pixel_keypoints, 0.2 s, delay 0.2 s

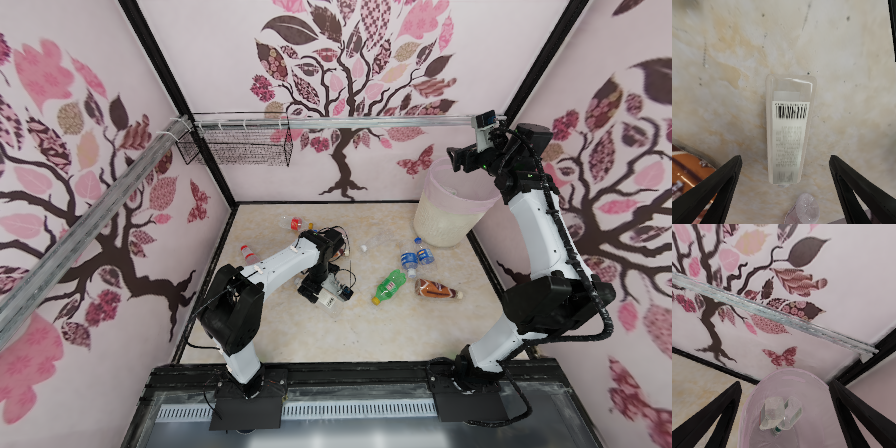R 387 -236 650, -18 -63 75, 92 -37 -9, 88. L -52 221 734, 1 70 72, -54 61 -58, 89. Camera 799, 0 -64 -77

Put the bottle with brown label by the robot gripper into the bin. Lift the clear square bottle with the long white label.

R656475469606484497633447519 L480568487472616493493574496
